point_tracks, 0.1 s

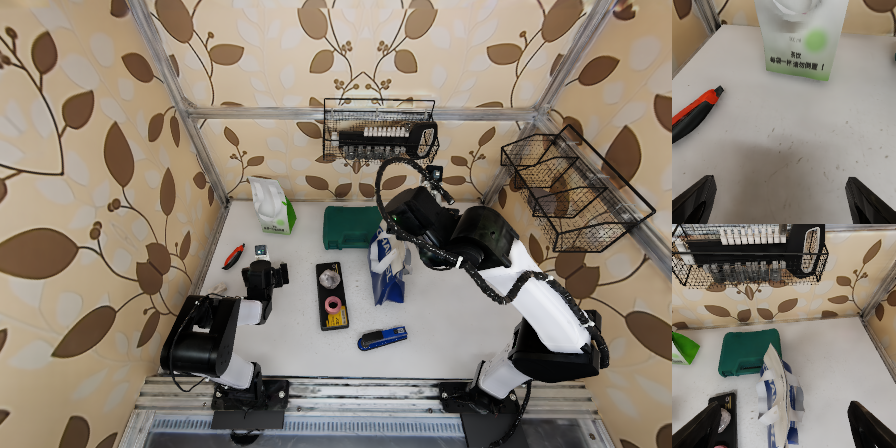R 178 -24 609, 10 -35 93, 99 9 -8, 89. L -232 146 939, -13 -33 93, 99 -11 10, 94. Camera 888, -1 -64 -77
0: (428.2, 233.8, 0.497)
1: (392.0, 210.8, 0.613)
2: (442.1, 215.2, 0.604)
10: (264.0, 286.0, 0.827)
11: (284.8, 264.8, 0.945)
12: (250.8, 269.0, 0.933)

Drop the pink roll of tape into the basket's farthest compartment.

0: (393.6, 255.2, 0.508)
1: (361.9, 234.3, 0.626)
2: (411.2, 235.6, 0.620)
10: (264.0, 286.0, 0.827)
11: (284.7, 264.8, 0.945)
12: (250.8, 268.9, 0.933)
